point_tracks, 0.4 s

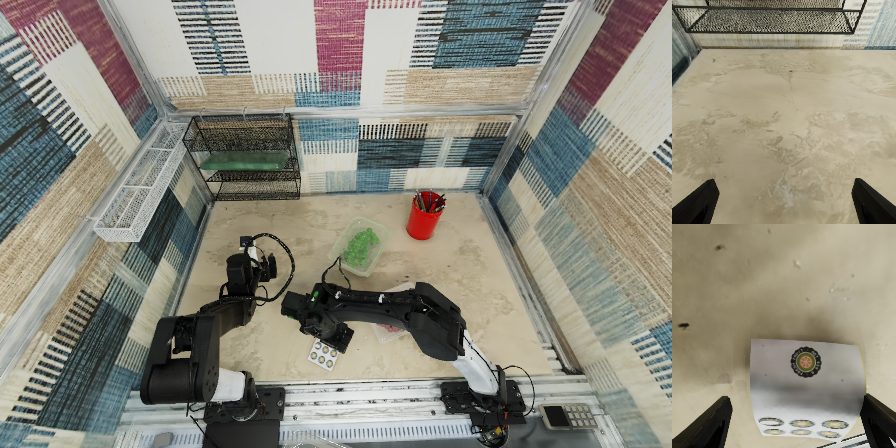R -23 324 824, 5 61 79, 89 32 -31, 89. L -251 108 914, -6 -41 91, 100 -6 3, 90. Camera 879, -2 -63 -78
0: (324.7, 323.0, 0.729)
1: (311.6, 329.1, 0.840)
2: (345.3, 346.1, 0.807)
10: (248.5, 280.2, 0.805)
11: (274.3, 256.9, 0.916)
12: (239.3, 259.2, 0.912)

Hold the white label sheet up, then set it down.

0: (335.6, 302.1, 0.744)
1: (314.5, 321.4, 0.830)
2: (349.7, 337.6, 0.799)
10: (248.5, 280.2, 0.805)
11: (274.3, 256.8, 0.916)
12: (239.3, 259.1, 0.912)
